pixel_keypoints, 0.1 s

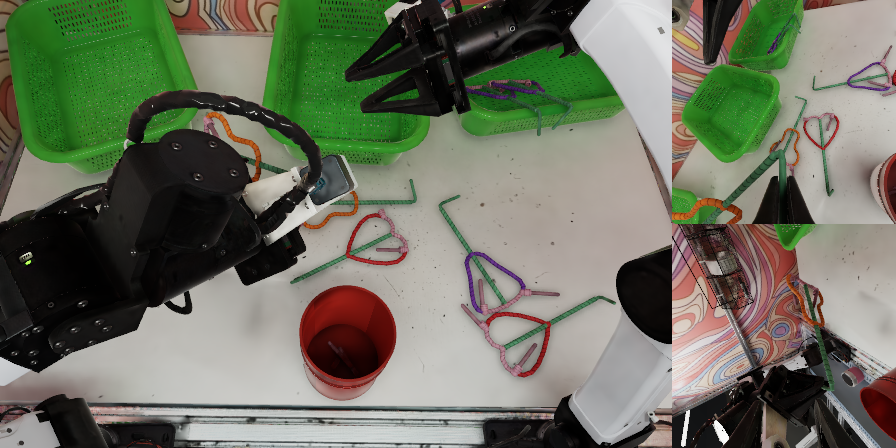R 30 -135 472, -91 32 26, 40 57 72, 38. L -37 -24 486, 54 -30 79, 44 90 3, 5. Camera 690, 3 -45 -89

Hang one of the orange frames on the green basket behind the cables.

R643234495512272481533346489 L383494444484433433473406432
